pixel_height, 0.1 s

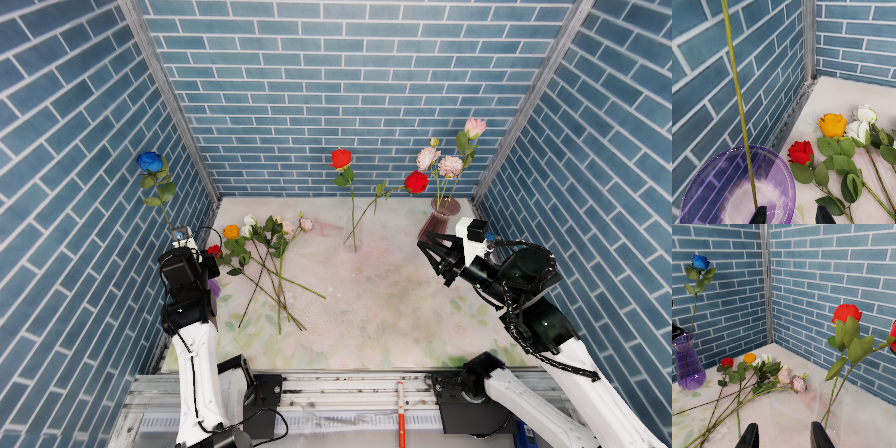R 206 478 363, -74 0 67, 67 0 74, 28. L -367 612 414, -41 38 83, 91 8 42, 26. Camera 876, 1 76 65, 100 -1 0

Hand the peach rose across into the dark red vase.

R427241399500500500500 L209257252483504492501
